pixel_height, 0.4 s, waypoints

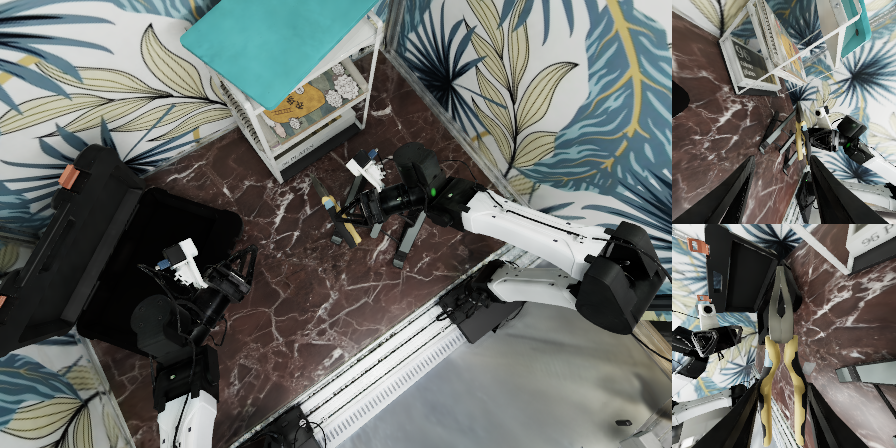R 32 638 188, -89 44 -16, 34 84 43, 51. L -161 595 96, 44 28 85, 54 -84 0, 54. Camera 814, 2 97 25, 100 -2 0

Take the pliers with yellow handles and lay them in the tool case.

R323227212484493528458 L256251225508508474499
